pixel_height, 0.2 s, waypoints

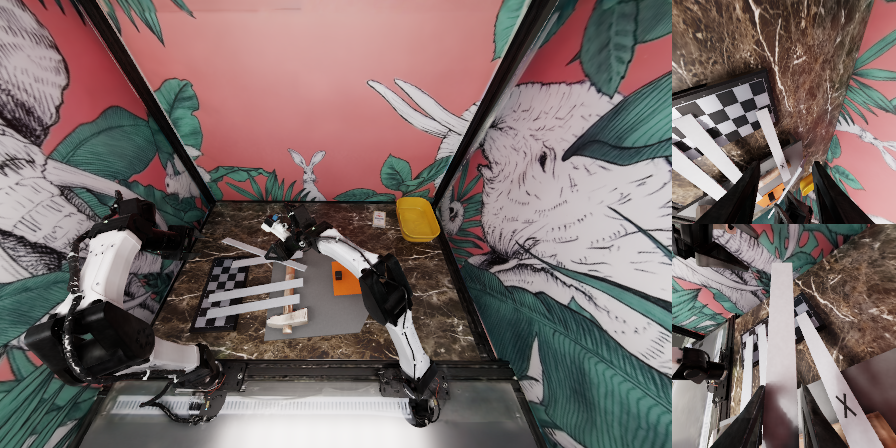R -218 630 383, -84 54 -9, 23 49 84, 30. L -447 590 389, 21 87 45, 8 -47 88, 49. Camera 796, 1 77 64, 100 -1 0

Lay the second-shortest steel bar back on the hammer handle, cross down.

R271261148513483483470 L196256174474491506501
